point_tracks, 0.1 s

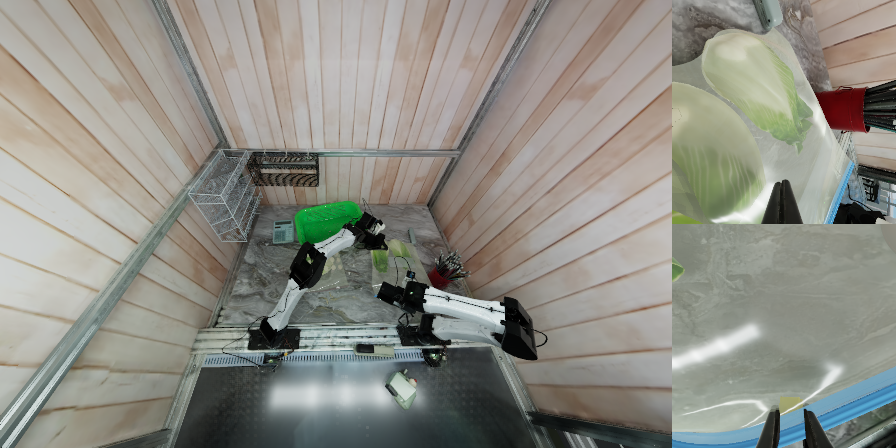R 281 317 806, 22 27 94, 91 28 -29, 16. L 240 115 905, 81 42 42, 53 -20 -82, 0. Camera 886, 0 -63 -77
0: (404.9, 301.3, 0.694)
1: (397.1, 296.3, 0.812)
2: (405.7, 299.7, 0.801)
10: (367.4, 238.2, 0.855)
11: (387.4, 247.6, 0.897)
12: (384.2, 248.0, 0.913)

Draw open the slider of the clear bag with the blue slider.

0: (407.3, 302.8, 0.691)
1: (401.9, 299.0, 0.806)
2: (409.6, 301.6, 0.795)
10: (364.1, 238.0, 0.870)
11: (382.5, 247.0, 0.921)
12: (379.3, 247.4, 0.937)
